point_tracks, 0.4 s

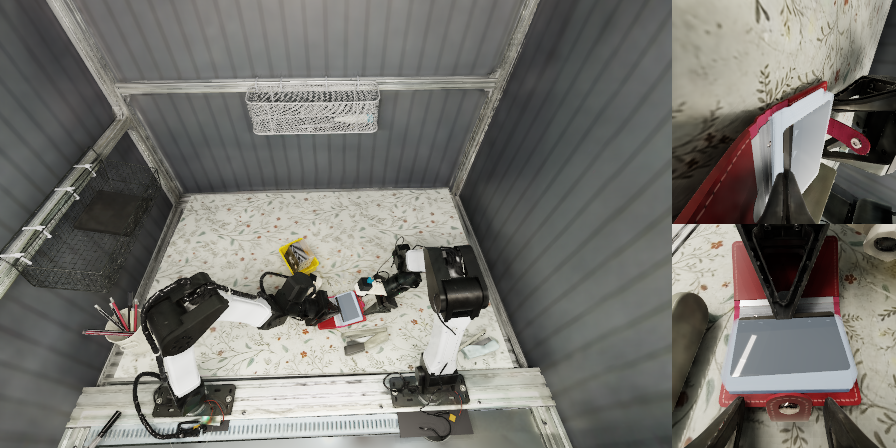R 90 249 917, -74 56 38, -23 -73 64, 54. L 2 265 901, 79 23 56, 56 -65 -52, 2. Camera 886, -1 -63 -78
0: (395.9, 285.0, 0.872)
1: (368.2, 314.5, 0.894)
2: (361.3, 293.1, 0.941)
10: (303.2, 307.2, 0.834)
11: (338.7, 308.3, 0.896)
12: (334.6, 311.9, 0.907)

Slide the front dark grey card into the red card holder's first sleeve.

0: (393.4, 286.4, 0.881)
1: (366.5, 315.8, 0.903)
2: (359.2, 294.0, 0.950)
10: (302.2, 308.8, 0.834)
11: (339.9, 306.9, 0.888)
12: (334.4, 311.9, 0.908)
